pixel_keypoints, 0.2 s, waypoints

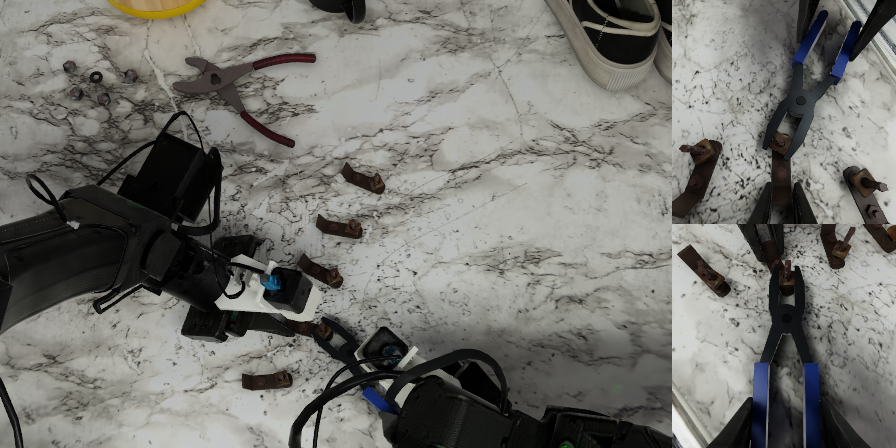R 68 169 824, -43 -9 90, 66 -71 25, 46. L -51 96 863, 71 44 55, -30 90 -32, 14. Camera 858, -1 -35 -94

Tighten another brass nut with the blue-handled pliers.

R613861488538807500583761491 L354570500446657502453629497
